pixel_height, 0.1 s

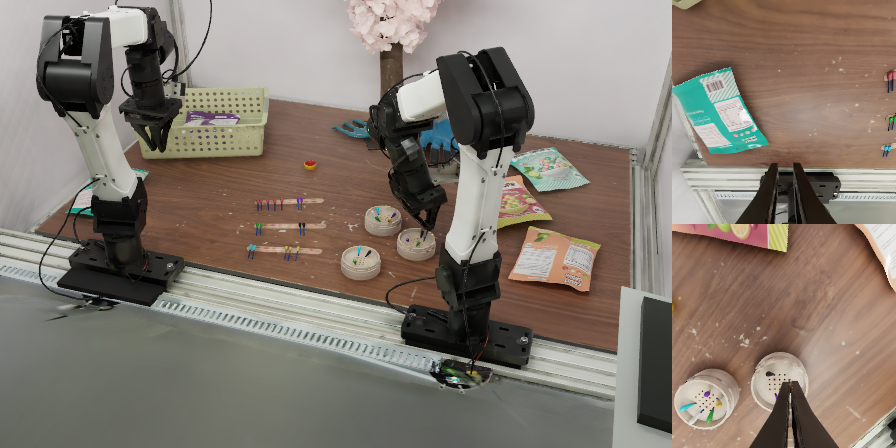R 164 763 1139, 30 95 11, 37 -2 -93, 5. L -348 687 1300, 1 100 4, 95 0 -31, 15. Camera 828, 0 56 83, 100 0 0

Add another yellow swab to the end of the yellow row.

R428221067502501499498 L158145141500500500501
